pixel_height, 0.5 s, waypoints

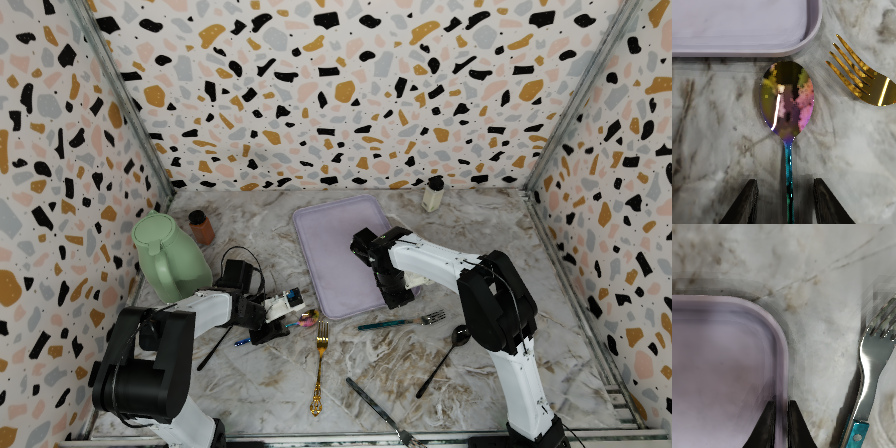R 158 856 457, 25 97 6, 30 -1 -95, 8. L -126 858 390, 53 83 18, 34 0 -94, 41. Camera 875, 0 77 64, 100 0 0

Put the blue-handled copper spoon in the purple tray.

R398300018500500500492 L283326014499500499499
